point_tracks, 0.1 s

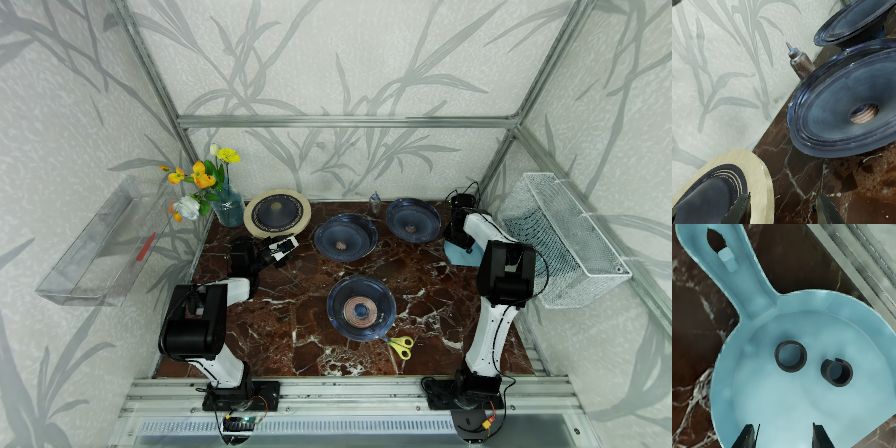R 458 66 1020, 35 35 87, 76 44 -48, 34. L -140 56 900, 69 -43 58, 50 87 5, 37. Camera 890, 0 -64 -77
0: (460.5, 231.2, 0.916)
1: (452.0, 238.4, 1.033)
2: (466.1, 245.1, 1.007)
10: (262.5, 259.4, 0.831)
11: (297.8, 248.5, 0.902)
12: (289.0, 233.4, 0.899)

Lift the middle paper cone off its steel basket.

0: (460.5, 231.2, 0.916)
1: (452.1, 238.4, 1.033)
2: (466.0, 245.1, 1.007)
10: (269.6, 264.3, 0.835)
11: (305.2, 255.6, 0.904)
12: (301.9, 240.7, 0.877)
